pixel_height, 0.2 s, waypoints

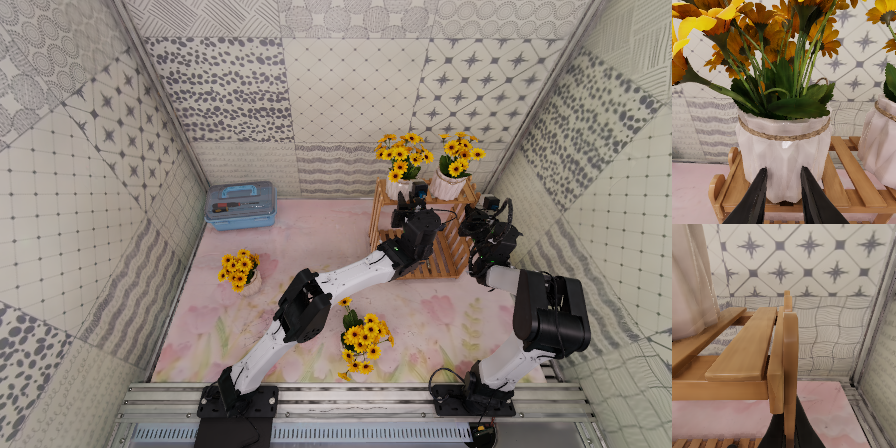R 424 659 599, -4 2 100, 100 0 4, 5. L 198 566 560, -5 0 100, 100 0 5, 28. Camera 884, 0 78 63, 100 0 0

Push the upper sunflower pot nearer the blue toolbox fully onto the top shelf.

R469208226499500501495 L406198304498501502500
